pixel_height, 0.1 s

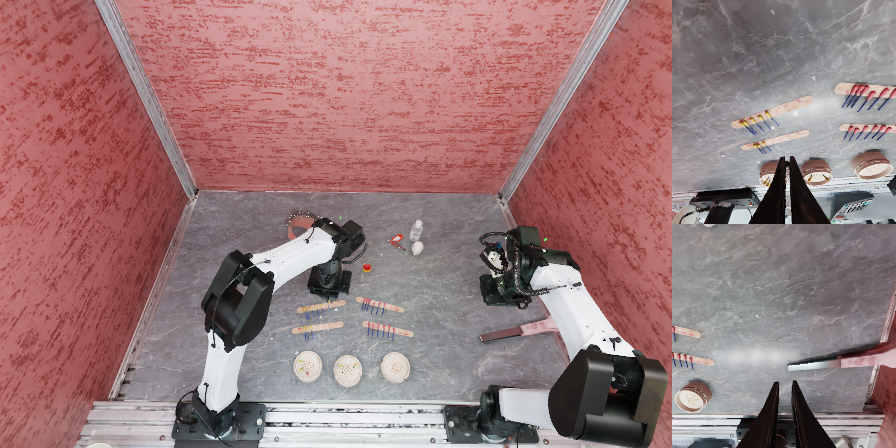R 394 746 377, 0 98 21, 100 0 -1, 13. L -5 797 399, 0 100 -10, 99 -1 -16, 4. Camera 882, 1 77 63, 100 -1 0

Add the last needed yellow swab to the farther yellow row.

R489298136500500500501 L325294081488473502496
